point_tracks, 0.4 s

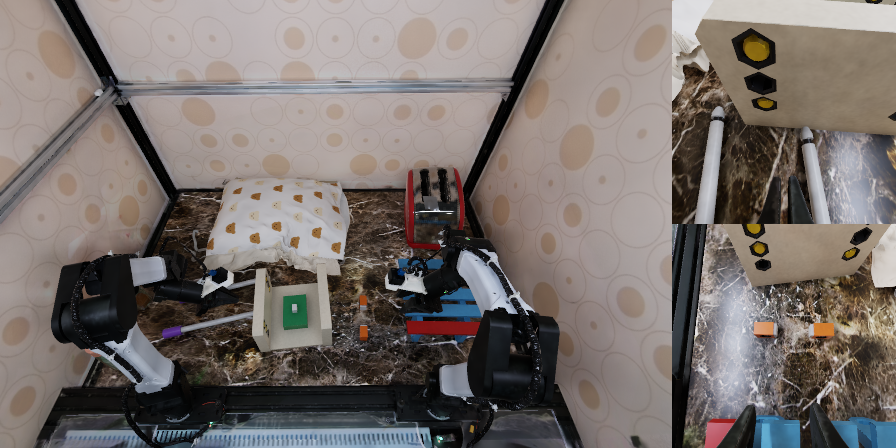R 168 197 788, -60 53 60, 1 -75 67, 40. L -288 211 879, 80 29 52, 16 74 -65, 4. Camera 866, 0 -64 -76
0: (440.7, 282.4, 0.716)
1: (404.2, 313.3, 0.768)
2: (401.1, 291.5, 0.808)
10: (189.0, 291.4, 0.816)
11: (233.5, 302.6, 0.871)
12: (233.9, 295.1, 0.887)

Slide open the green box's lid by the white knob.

0: (422.7, 294.1, 0.737)
1: (383.3, 320.4, 0.782)
2: (381.6, 298.5, 0.822)
10: (205.4, 300.3, 0.821)
11: (250.2, 310.2, 0.863)
12: (250.9, 302.7, 0.878)
